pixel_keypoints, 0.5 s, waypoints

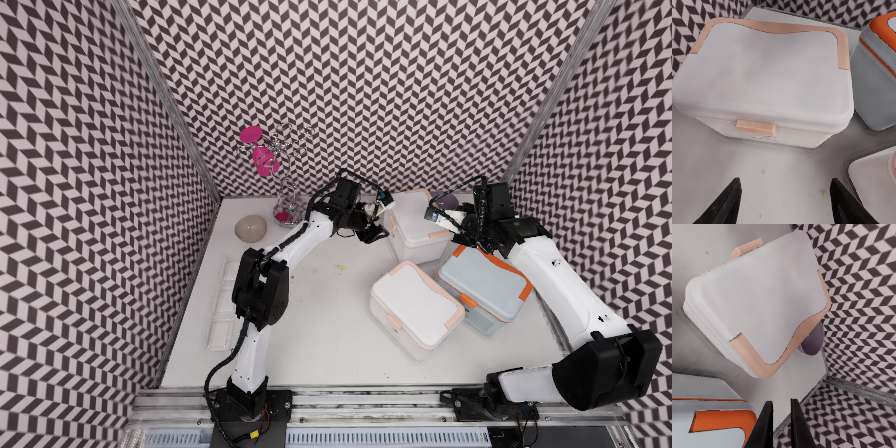R 321 -3 799, -8 -8 99, 27 -96 -6, 10. L 135 7 885, 75 17 64, 35 72 -60, 63. Camera 878, -3 -63 -78

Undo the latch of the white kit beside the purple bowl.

R641503500615508500618487500 L518481585550508566543482560
